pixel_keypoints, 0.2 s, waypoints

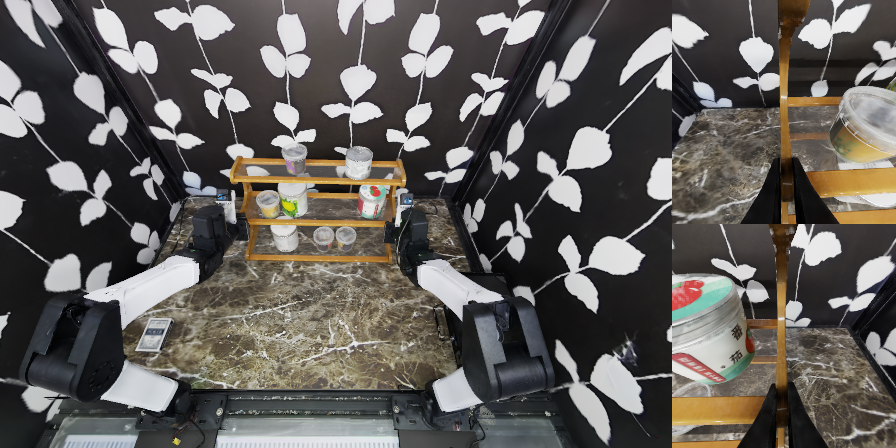R 186 -13 806, 0 -46 89, 100 2 1, 11. L -291 -23 797, 3 -46 89, 100 3 -3, 12. Camera 797, 1 -64 -77

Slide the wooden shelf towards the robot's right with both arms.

R566524521554494516561493515 L393523530409493525403493524
